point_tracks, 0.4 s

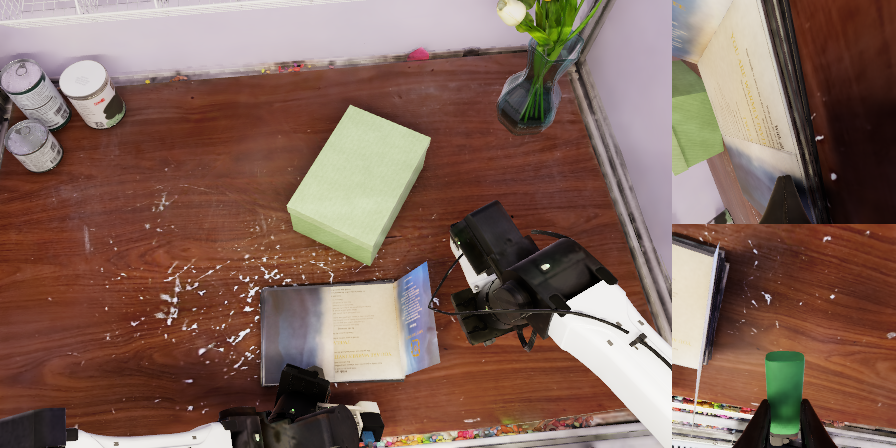R 200 123 757, 1 28 96, 94 -33 8, 23. L -30 222 825, 24 -30 92, -21 91 35, 0. Camera 874, -2 -43 -90
0: (508.1, 301.3, 0.642)
1: (468.5, 319.6, 0.756)
2: (497.7, 308.8, 0.759)
10: (290.4, 425.1, 0.714)
11: (314.4, 379.4, 0.829)
12: (317.0, 368.3, 0.822)

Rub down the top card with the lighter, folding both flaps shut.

0: (461.8, 303.1, 0.666)
1: (433.4, 317.7, 0.780)
2: (446.4, 312.9, 0.783)
10: (288.2, 427.9, 0.715)
11: (312.0, 381.6, 0.829)
12: (314.5, 370.6, 0.822)
